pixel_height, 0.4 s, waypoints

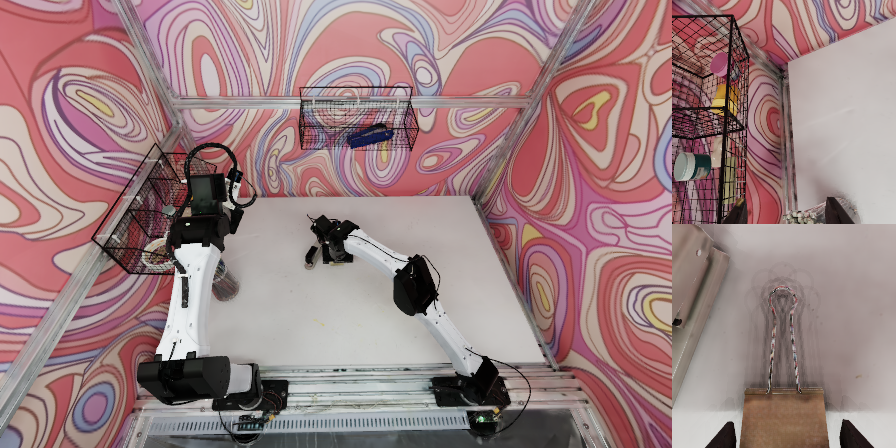R 2 863 548, -1 95 32, 100 0 4, 62. L -310 546 496, -33 60 73, 85 52 -5, 42. Camera 892, 0 77 64, 100 0 0

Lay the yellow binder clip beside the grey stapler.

R339250063507503503501 L225225330510504496499
